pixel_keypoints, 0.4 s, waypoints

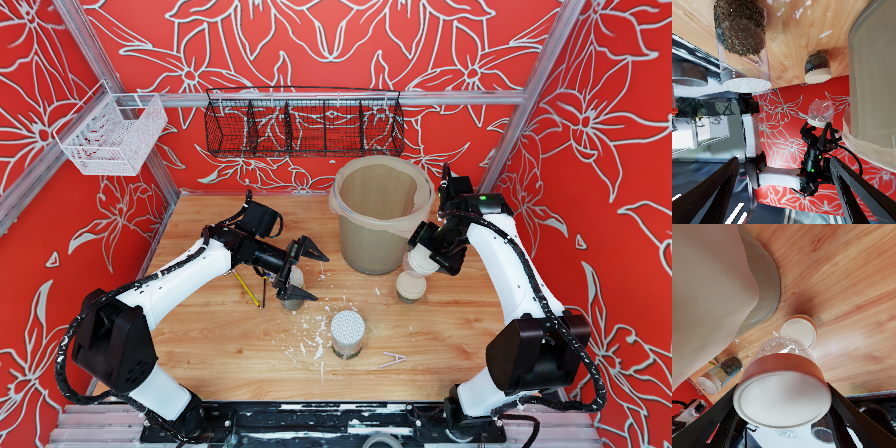R 217 83 777, -21 45 87, 80 59 -11, 78. L -41 122 730, 89 41 22, 24 -82 53, 96. Camera 865, -1 -65 -76

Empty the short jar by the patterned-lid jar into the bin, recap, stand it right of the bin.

R643510584610546563640558562 L433550500489545502475617498
